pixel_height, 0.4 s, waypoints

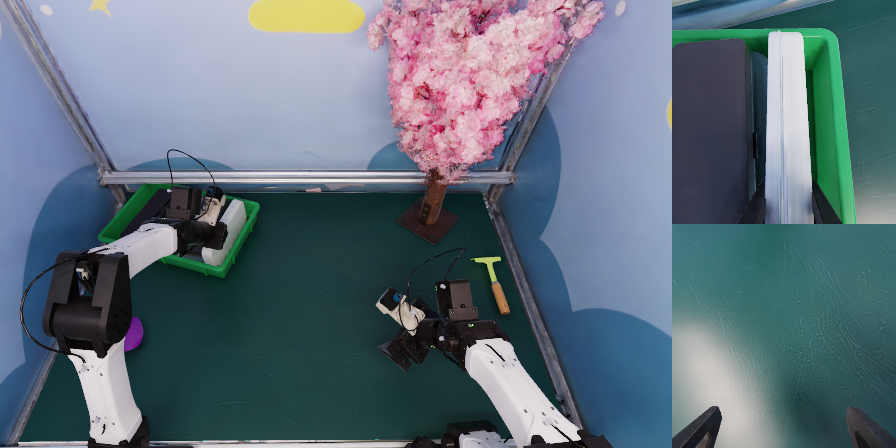R 136 790 366, -55 75 37, 56 0 83, 91. L -293 807 647, 16 77 62, 97 0 -26, 26. Camera 891, 1 76 65, 100 -2 0

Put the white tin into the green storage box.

R394332101500500500501 L220233085500500500516
